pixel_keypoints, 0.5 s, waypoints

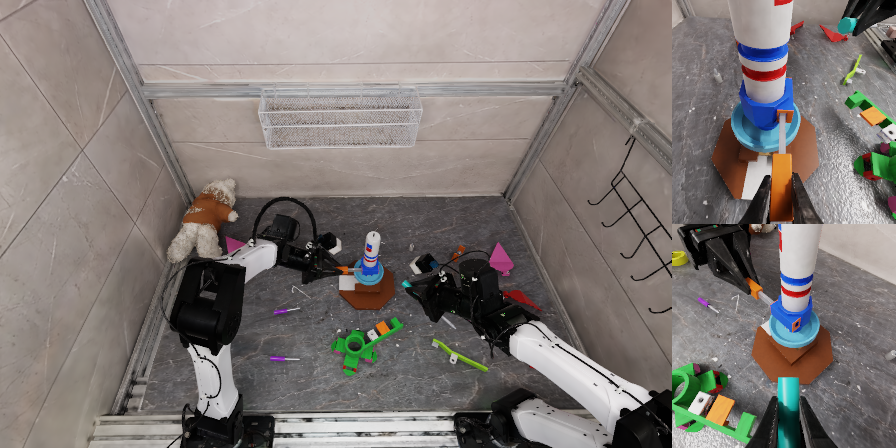R 188 159 824, -63 -9 77, 67 -57 48, 14. L 3 123 907, 89 29 34, 3 73 -68, 14. Camera 897, 0 -64 -77

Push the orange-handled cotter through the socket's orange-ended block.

R620616500574600504578592496 L453553487495574499495564489
